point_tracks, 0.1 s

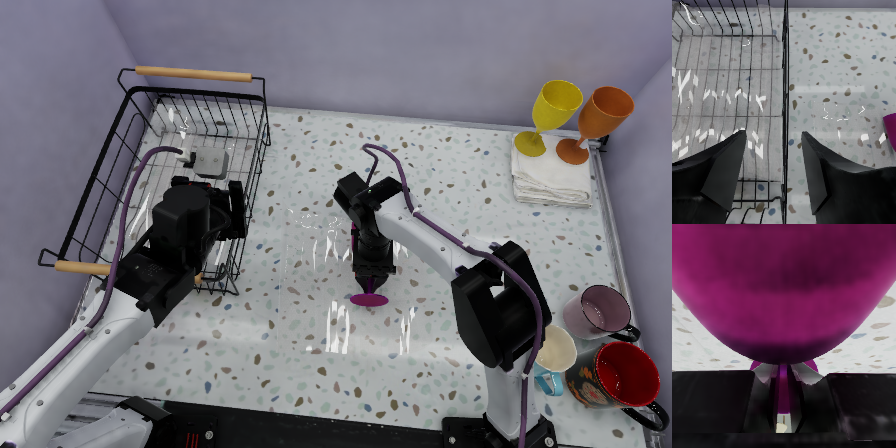R 66 125 858, 0 53 85, 100 5 -3, 8. L -196 -36 757, 8 -60 80, 100 9 -3, 56. Camera 867, 0 -44 -90
0: (374.0, 259.0, 0.756)
1: (362.2, 286.1, 0.858)
2: (376.4, 286.9, 0.857)
10: (202.9, 247.1, 0.661)
11: (246.2, 205.3, 0.756)
12: (203.7, 201.7, 0.758)

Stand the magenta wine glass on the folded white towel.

0: (374.2, 260.3, 0.750)
1: (364.9, 287.4, 0.853)
2: (374.9, 287.9, 0.852)
10: (202.9, 247.2, 0.662)
11: (246.3, 205.3, 0.756)
12: (203.7, 201.7, 0.758)
